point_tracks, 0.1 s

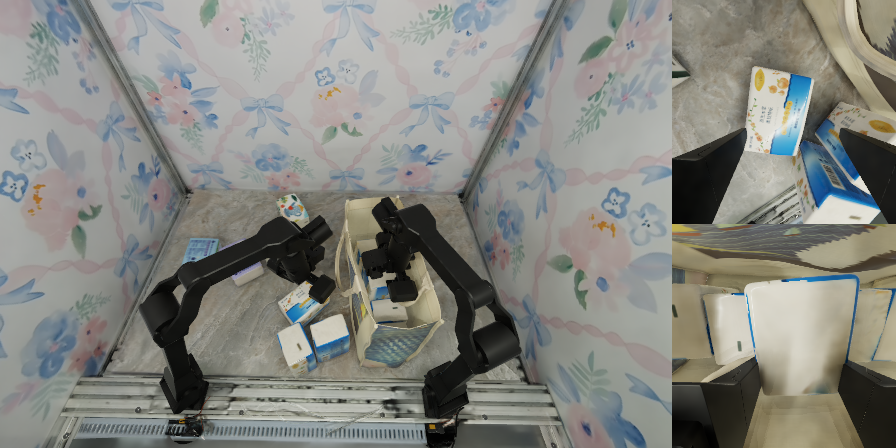R 145 143 775, -3 62 78, -12 -78 62, 51. L -83 172 792, 11 63 77, 80 40 -45, 86. Camera 867, 1 -63 -77
0: (399.6, 253.5, 0.681)
1: (393.9, 290.6, 0.753)
2: (387.6, 266.5, 0.797)
10: (295.7, 264.7, 0.699)
11: (320.6, 298.0, 0.768)
12: (291.1, 278.3, 0.815)

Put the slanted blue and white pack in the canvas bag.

0: (398.1, 253.2, 0.692)
1: (391.3, 283.8, 0.774)
2: (388.5, 273.6, 0.794)
10: (296.9, 266.1, 0.708)
11: (319.3, 300.0, 0.777)
12: (291.2, 278.8, 0.824)
